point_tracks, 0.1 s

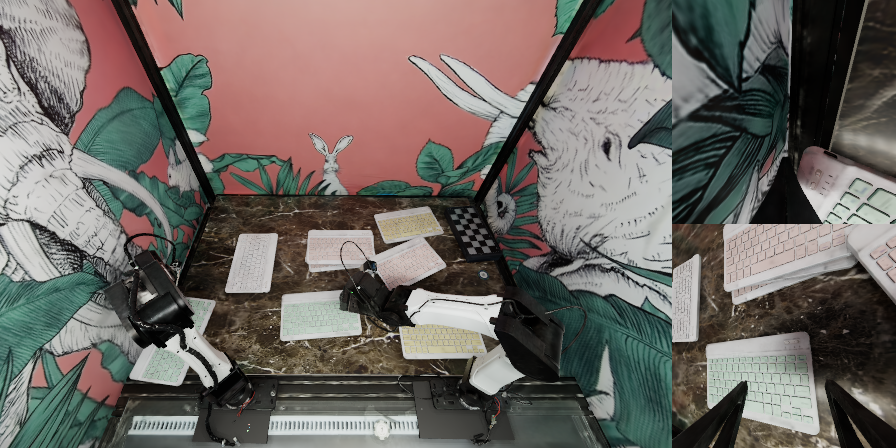R 55 228 850, -33 14 93, 92 25 29, 80. L -549 254 895, -45 53 72, 90 27 35, 0. Camera 869, 1 -64 -77
0: (372.0, 304.2, 0.738)
1: (338.9, 296.4, 0.836)
2: (368.7, 302.0, 0.865)
10: (164.0, 290.1, 0.809)
11: (167.4, 304.0, 0.899)
12: (160.4, 302.9, 0.892)

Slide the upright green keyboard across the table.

0: (372.0, 304.1, 0.738)
1: (338.9, 296.3, 0.835)
2: (368.7, 302.0, 0.865)
10: (164.9, 290.1, 0.809)
11: (168.1, 304.1, 0.899)
12: (161.2, 303.0, 0.892)
